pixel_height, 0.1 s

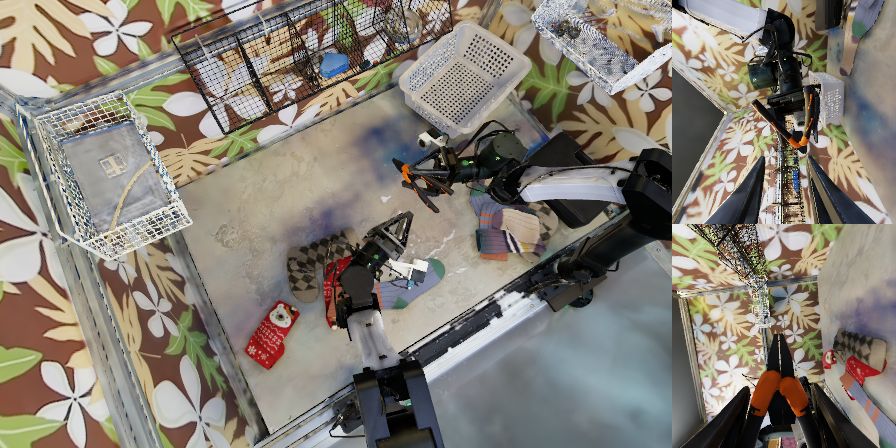R 168 635 299, -99 -3 -15, -1 99 -11, 62. L 143 630 198, 65 -9 76, -14 96 23, 43. Camera 856, 0 96 28, 100 0 0

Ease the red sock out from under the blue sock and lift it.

R428158239516514493461 L391228195467485482510
